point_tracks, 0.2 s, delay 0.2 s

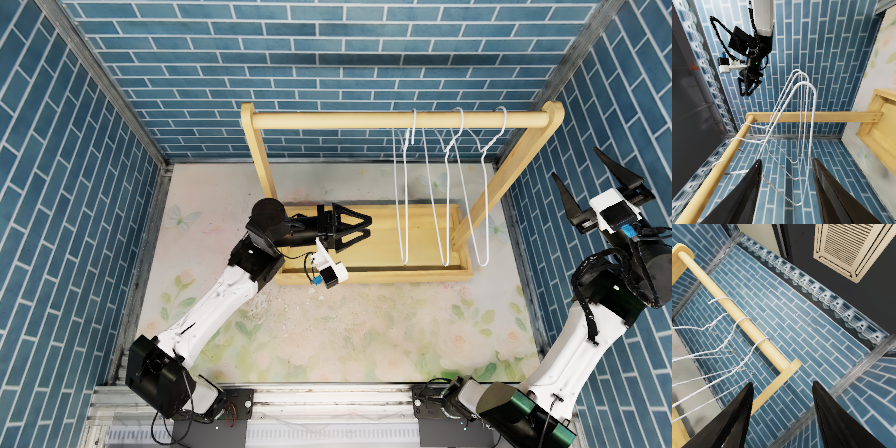R 380 -88 568, -53 -83 15, 68 -52 -51, 59. L 55 7 715, 100 -7 -1, 4 43 90, 52. Camera 1038, 1 -44 -90
0: (627.7, 231.8, 0.551)
1: (553.3, 182.4, 0.589)
2: (604.6, 152.2, 0.548)
10: (303.3, 231.6, 0.716)
11: (363.4, 234.9, 0.747)
12: (364.5, 219.5, 0.682)

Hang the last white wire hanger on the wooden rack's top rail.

0: (627.7, 231.8, 0.551)
1: (553.7, 182.2, 0.588)
2: (604.1, 152.4, 0.549)
10: (295.7, 236.0, 0.698)
11: (358.3, 237.7, 0.725)
12: (357.3, 223.5, 0.657)
